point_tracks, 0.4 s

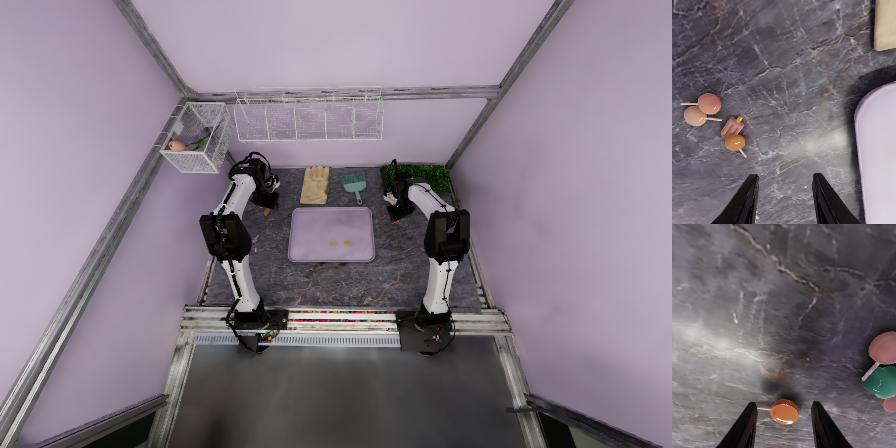R 279 -29 923, 2 44 90, 90 -40 18, 42. L -289 -79 900, 7 37 93, 96 23 -16, 38. Camera 850, -3 -44 -90
0: (403.4, 204.0, 0.815)
1: (390.4, 220.4, 0.918)
2: (401.7, 215.1, 0.928)
10: (261.1, 192.9, 0.789)
11: (278.0, 207.9, 0.895)
12: (266.3, 205.1, 0.905)

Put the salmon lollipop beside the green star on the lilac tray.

0: (406.4, 203.4, 0.799)
1: (393.6, 220.5, 0.901)
2: (402.7, 212.3, 0.917)
10: (254.1, 193.7, 0.814)
11: (270.8, 208.0, 0.922)
12: (258.5, 207.2, 0.926)
